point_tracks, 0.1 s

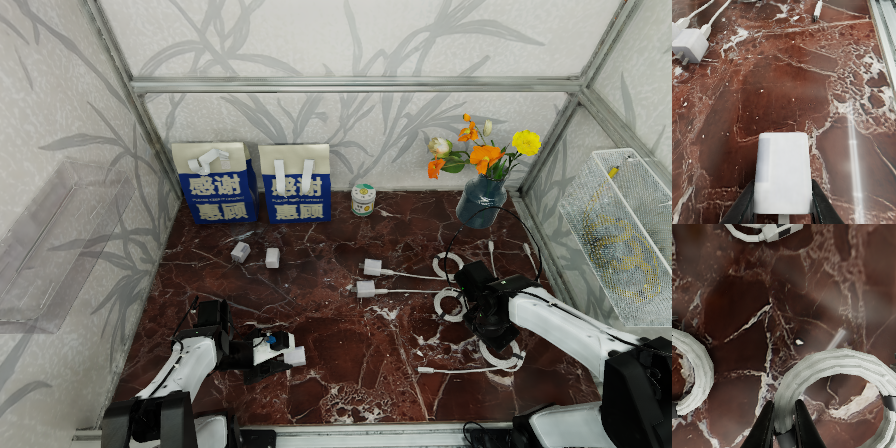R 357 262 848, 27 52 81, 57 60 -57, 16. L -113 302 810, 78 25 57, 16 80 -58, 35. Camera 875, 1 -63 -77
0: (491.6, 319.7, 0.750)
1: (481.3, 329.2, 0.858)
2: (493.4, 340.8, 0.838)
10: (235.9, 355.4, 0.742)
11: (287.0, 370.4, 0.794)
12: (284.9, 345.8, 0.826)

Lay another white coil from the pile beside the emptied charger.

0: (502.5, 322.5, 0.768)
1: (493.3, 330.0, 0.876)
2: (500.2, 336.3, 0.865)
10: (268.2, 344.4, 0.746)
11: (316.2, 356.8, 0.801)
12: (315.6, 348.0, 0.814)
